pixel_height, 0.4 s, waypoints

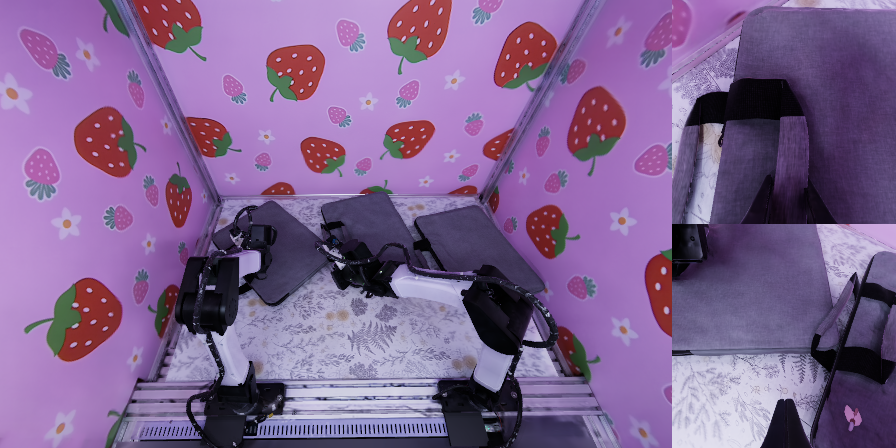R -10 761 458, -52 66 55, 72 0 69, 0. L -313 831 541, -49 72 49, 71 1 70, 20. Camera 879, -1 77 64, 100 1 0

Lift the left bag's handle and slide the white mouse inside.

R335267117500500500500 L248257049499500500522
